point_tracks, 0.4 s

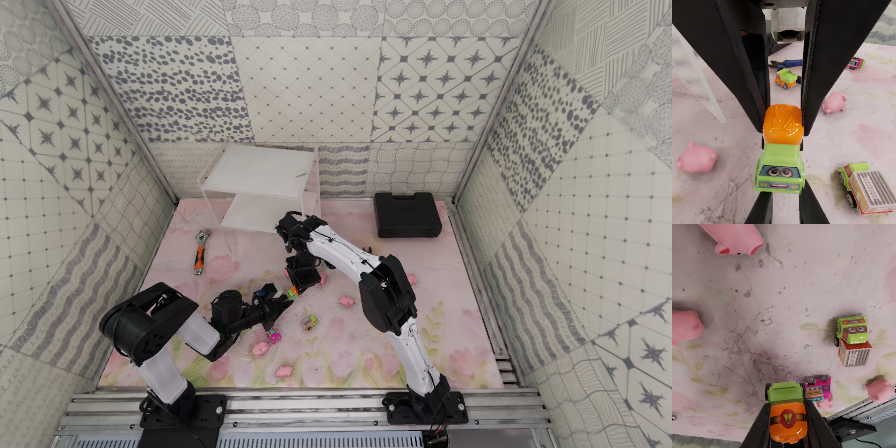R -110 186 878, -23 72 66, 50 66 -56, 25. L -146 229 891, 79 -22 58, 55 68 -49, 20. Camera 903, 1 -63 -77
0: (305.3, 261.1, 0.799)
1: (295.6, 281.3, 0.890)
2: (302.1, 293.2, 0.865)
10: (248.8, 316.7, 0.822)
11: (290.3, 306.0, 0.882)
12: (284.1, 295.3, 0.901)

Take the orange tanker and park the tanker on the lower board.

0: (304.1, 263.3, 0.803)
1: (294.9, 284.5, 0.891)
2: (300.8, 294.8, 0.869)
10: (249.2, 315.9, 0.819)
11: (293.1, 308.2, 0.870)
12: (282.6, 290.3, 0.902)
